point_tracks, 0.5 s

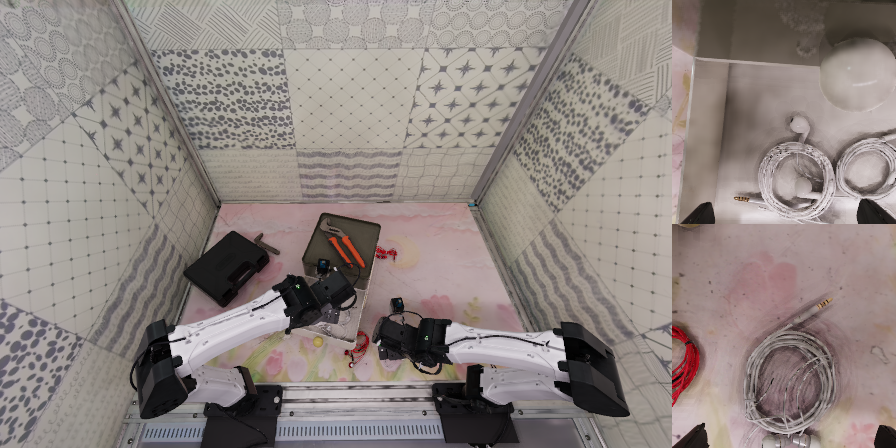R 175 335 773, -5 31 95, 99 -10 8, 88. L -49 218 741, 1 20 98, 98 18 -4, 76. Camera 878, 0 -64 -77
0: (409.8, 346.0, 0.659)
1: (378.6, 343.6, 0.769)
2: (415.2, 338.5, 0.778)
10: (314.2, 307.7, 0.623)
11: (335.2, 306.7, 0.739)
12: (300.9, 300.0, 0.743)

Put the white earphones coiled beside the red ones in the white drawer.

0: (409.9, 346.0, 0.659)
1: (378.5, 343.6, 0.769)
2: (415.3, 338.5, 0.778)
10: (312.1, 308.1, 0.616)
11: (333.5, 307.1, 0.732)
12: (298.9, 300.6, 0.736)
